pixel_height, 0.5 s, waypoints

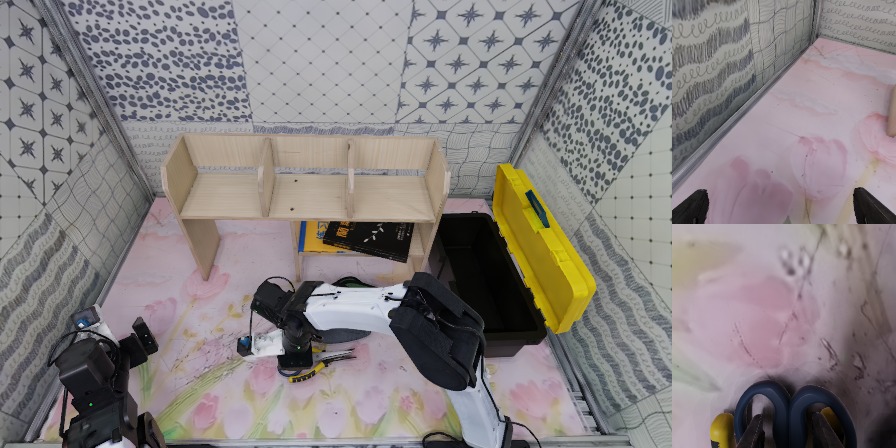R -90 781 309, -20 98 -3, -12 1 99, 26. L -440 681 322, -44 38 81, 87 -1 48, 88. Camera 799, 1 73 68, 100 -1 0

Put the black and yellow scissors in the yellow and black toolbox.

R292364000500499500493 L115333119500499500500
